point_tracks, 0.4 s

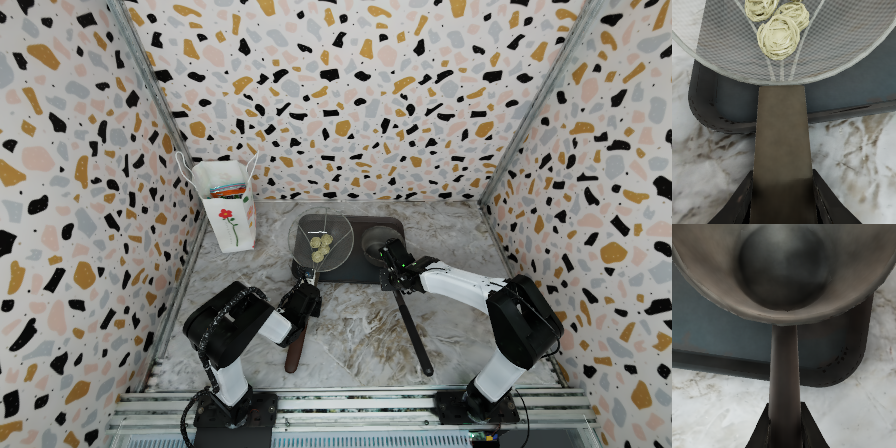R 175 176 942, -5 22 97, 99 -7 7, 18. L -85 222 964, 12 -21 97, 98 15 -9, 37. Camera 901, 2 -64 -77
0: (401.2, 277.9, 0.825)
1: (385.1, 279.9, 0.940)
2: (397.0, 278.9, 0.943)
10: (301.2, 310.6, 0.848)
11: (318.4, 293.8, 0.961)
12: (301.4, 290.8, 0.966)

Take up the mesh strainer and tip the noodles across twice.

0: (401.2, 277.9, 0.825)
1: (388.0, 279.7, 0.941)
2: (394.2, 279.2, 0.942)
10: (300.9, 311.1, 0.848)
11: (312.5, 293.8, 0.964)
12: (306.5, 292.7, 0.966)
